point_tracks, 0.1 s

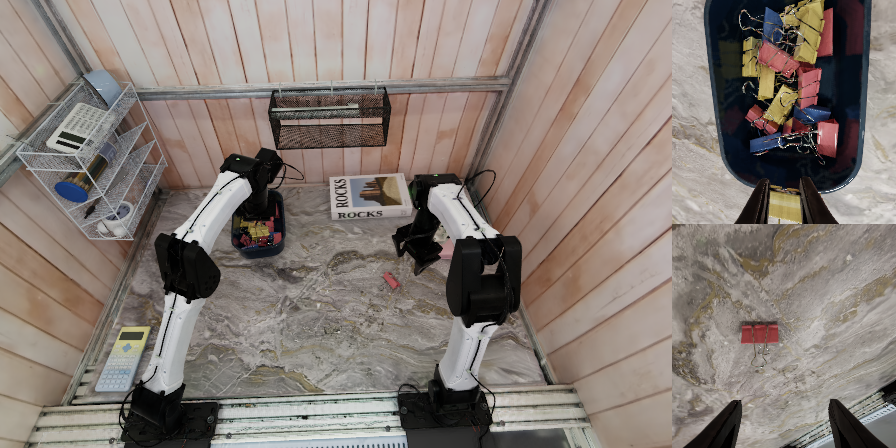R 191 99 857, -13 73 68, 52 63 -58, 62. L -225 -15 948, -17 41 89, 98 0 19, 20. Camera 857, -2 -64 -77
0: (423.9, 229.2, 0.775)
1: (399.6, 251.6, 0.880)
2: (420.3, 273.6, 0.833)
10: (255.9, 198.8, 0.840)
11: (264.9, 218.9, 0.951)
12: (250.7, 218.9, 0.944)

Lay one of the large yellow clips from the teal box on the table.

0: (424.2, 228.3, 0.768)
1: (399.9, 250.2, 0.874)
2: (420.8, 272.4, 0.828)
10: (255.5, 199.2, 0.839)
11: (262.1, 219.8, 0.948)
12: (252.5, 219.6, 0.943)
